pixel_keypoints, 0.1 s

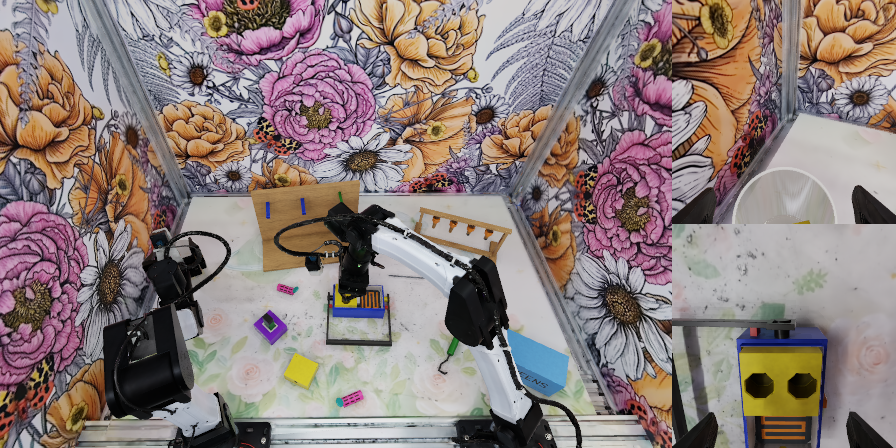R 28 151 884, -19 64 74, 3 -75 66, 75. L -407 60 879, -39 -61 69, 92 -30 26, 81. Camera 880, 0 -65 -76

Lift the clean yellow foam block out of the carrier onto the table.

R522548500511616497511563503 L343587496357527496319544498
